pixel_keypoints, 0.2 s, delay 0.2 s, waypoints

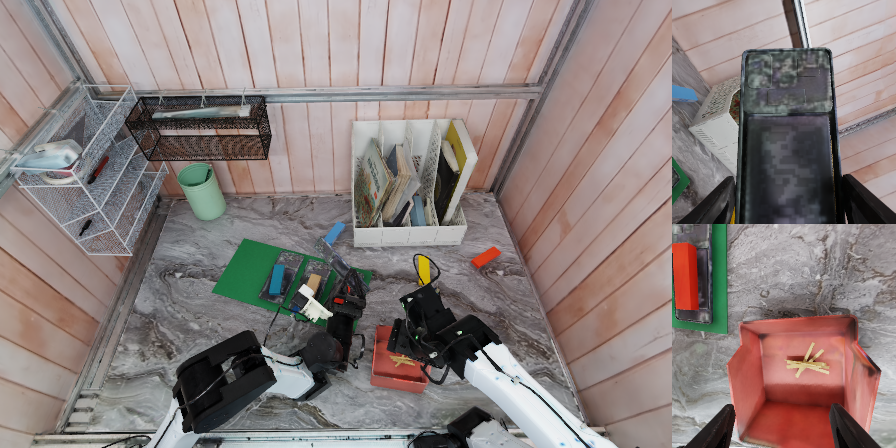R 156 261 778, -16 33 93, 94 34 4, 65. L 25 127 816, 16 -87 46, 27 -41 -87, 75. Camera 889, -2 -63 -78

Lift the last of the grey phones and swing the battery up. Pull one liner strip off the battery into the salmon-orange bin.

R594680501552670500590690502 L510672510512584528516601505
